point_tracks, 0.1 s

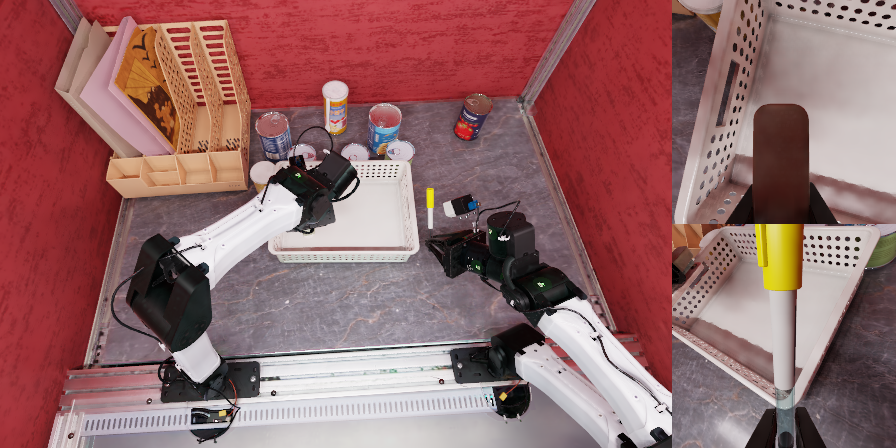R 202 37 780, -55 -24 80, 82 -30 48, 10. L -69 -19 829, -15 6 99, 97 -20 16, 27. Camera 853, -1 -46 -89
0: (483.4, 260.3, 0.684)
1: (428.2, 244.3, 0.773)
2: (438.2, 239.7, 0.787)
10: (309.2, 210.1, 0.711)
11: (315.2, 213.3, 0.833)
12: (294.5, 217.6, 0.825)

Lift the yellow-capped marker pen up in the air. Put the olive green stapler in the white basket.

0: (471.8, 249.7, 0.690)
1: (415.5, 229.0, 0.764)
2: (421.7, 224.5, 0.774)
10: (308.9, 205.9, 0.740)
11: (314.5, 207.3, 0.861)
12: (303.8, 208.9, 0.859)
